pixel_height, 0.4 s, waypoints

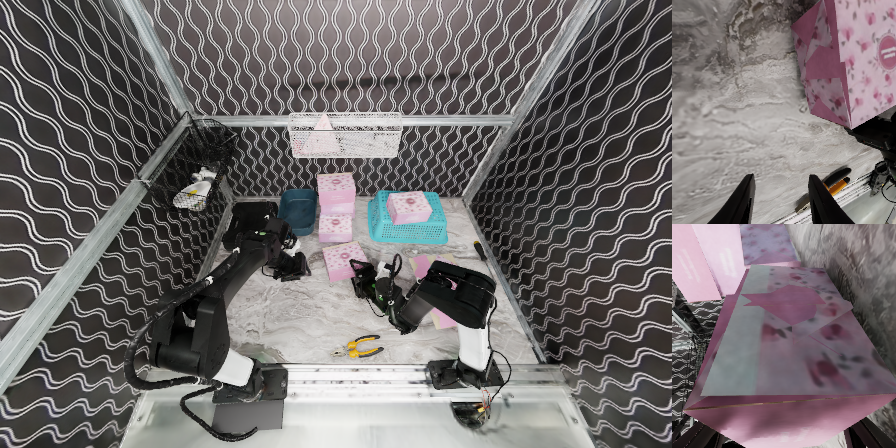R 62 739 386, -56 23 80, 7 97 -23, 78. L -108 687 342, 44 89 9, 89 -45 5, 41. Camera 799, 0 78 63, 100 0 0

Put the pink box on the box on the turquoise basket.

R353270058500500500495 L303275112500500500499
